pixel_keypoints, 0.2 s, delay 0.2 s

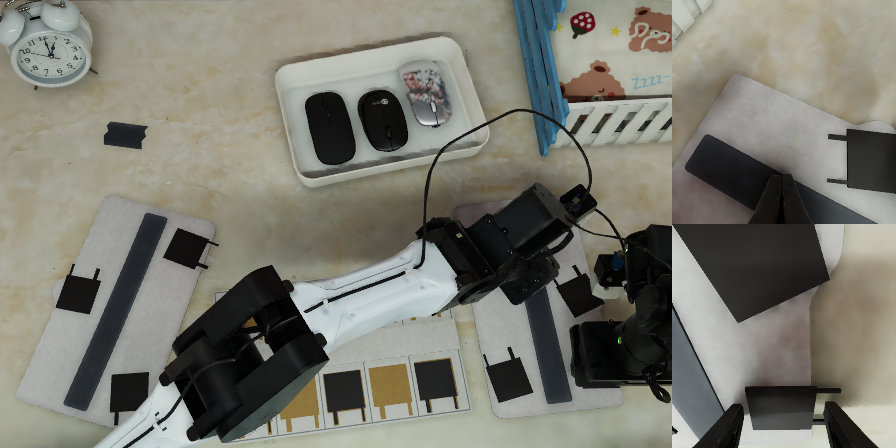R 322 174 855, -1 41 91, 100 0 1, 56. L 254 37 910, 56 -2 83, 52 78 -34, 0. Camera 868, 1 -39 -92

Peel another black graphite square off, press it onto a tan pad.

R805677500742716500788715500 L655561512691564513681546513
